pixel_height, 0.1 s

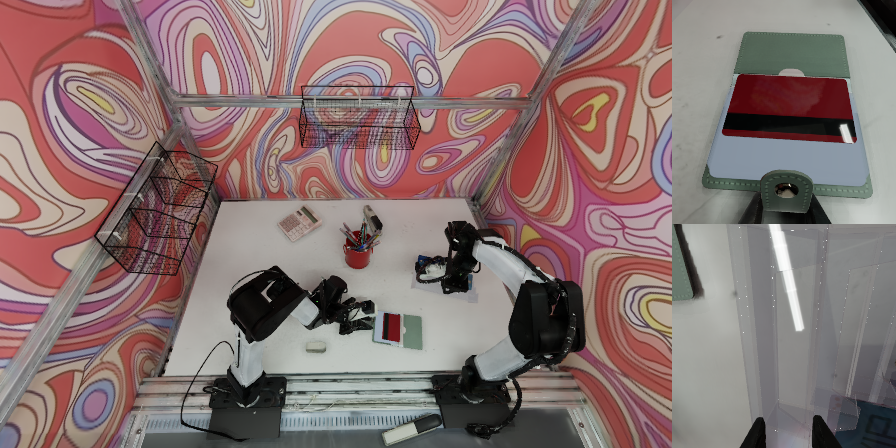R 354 795 393, -1 100 -4, 26 4 96, 26. L 110 875 309, 86 51 -9, -9 -2 -100, 21. Camera 888, 0 77 63, 100 -1 0

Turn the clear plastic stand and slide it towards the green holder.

R447289089502500499501 L369323013500500500493
